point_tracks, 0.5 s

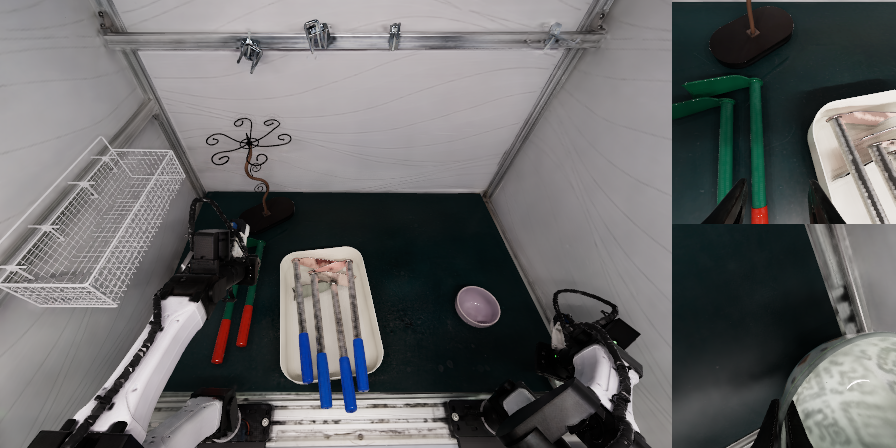R 523 352 671, 25 52 82, 90 20 -40, 5. L -225 100 709, 9 -6 99, 99 7 -9, 43. Camera 794, 0 -64 -77
0: (571.8, 362.8, 0.573)
1: (543.3, 365.6, 0.676)
2: (555.7, 369.8, 0.666)
10: (226.5, 273.9, 0.590)
11: (261.0, 263.6, 0.706)
12: (237.4, 261.6, 0.712)

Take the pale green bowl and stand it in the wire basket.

0: (561.3, 328.8, 0.508)
1: (529.9, 332.8, 0.616)
2: (540.0, 332.9, 0.612)
10: (272.9, 251.7, 0.580)
11: (317.9, 264.1, 0.657)
12: (301.6, 251.3, 0.694)
